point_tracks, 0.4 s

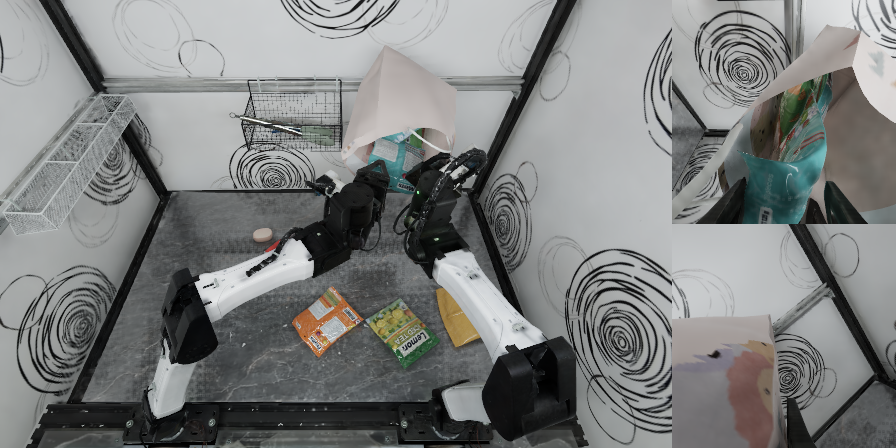R 229 -142 710, 39 -77 51, 77 58 28, 4. L 93 -107 724, 35 -72 60, 2 -64 -77, 54. Camera 879, 0 -64 -77
0: (428.8, 198.6, 0.649)
1: (438.9, 154.2, 0.707)
2: (446.6, 161.3, 0.713)
10: (362.0, 213.2, 0.652)
11: (380.5, 161.7, 0.696)
12: (376.6, 187.3, 0.753)

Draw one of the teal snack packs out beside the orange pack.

0: (428.3, 199.0, 0.650)
1: (437.9, 155.4, 0.710)
2: (444.8, 161.6, 0.716)
10: (369.4, 215.3, 0.678)
11: (386.6, 158.9, 0.694)
12: (384.5, 179.2, 0.760)
